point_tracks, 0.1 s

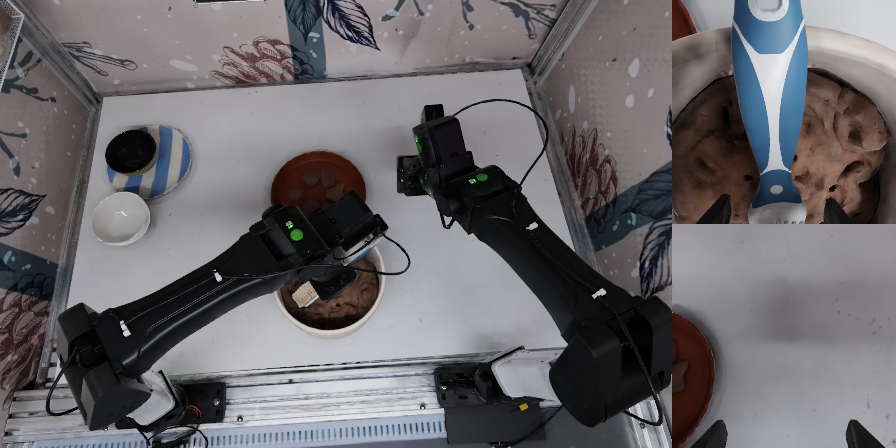R 165 -108 760, -2 -30 95, 100 -7 0, 67. L -5 82 700, 18 26 95, 55 77 -31, 54. Camera 840, -1 -36 -93
0: (439.6, 179.7, 0.645)
1: (399.8, 168.9, 0.760)
2: (445.6, 165.7, 0.760)
10: (317.5, 259.1, 0.586)
11: (344.7, 288.3, 0.688)
12: (321.6, 253.9, 0.711)

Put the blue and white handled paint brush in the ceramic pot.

0: (439.6, 179.7, 0.645)
1: (399.6, 168.9, 0.760)
2: (445.9, 165.6, 0.760)
10: (315.3, 255.2, 0.564)
11: (342.7, 286.6, 0.667)
12: (318.7, 250.9, 0.690)
